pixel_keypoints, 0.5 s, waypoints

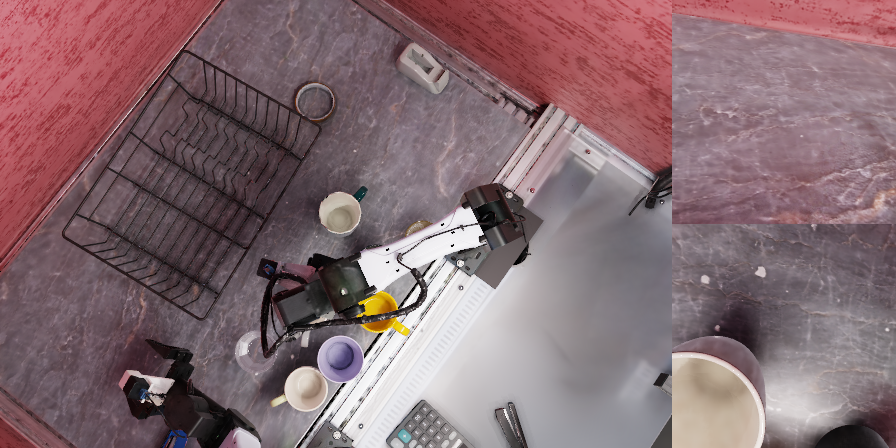R -42 109 1184, -24 2 97, 29 -95 9, 40. L -373 270 1224, -81 -45 38, 49 -87 3, 94. Camera 1352, 0 -15 -99

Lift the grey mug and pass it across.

R489610520477623521485582519
